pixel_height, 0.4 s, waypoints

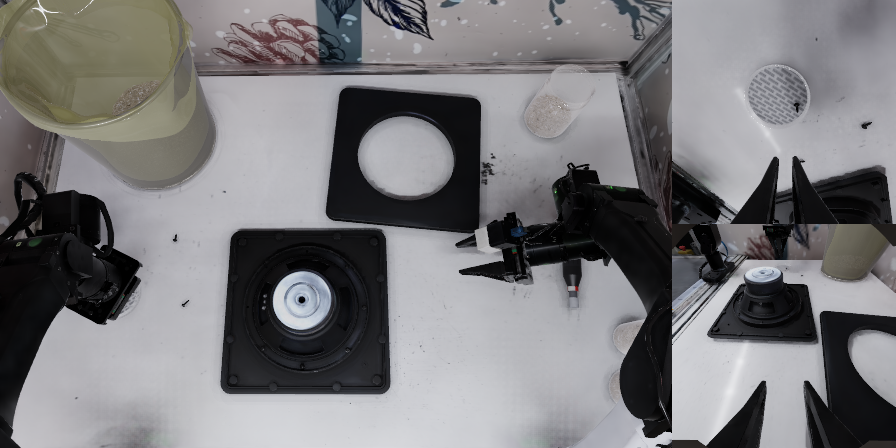R 196 751 187, -88 48 -5, -6 0 100, 41. L -348 776 137, -3 100 2, 44 0 90, 16. Camera 848, -1 95 31, 100 1 0

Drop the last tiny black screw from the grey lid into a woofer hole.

R467258098500500500499 L116276057486485472499
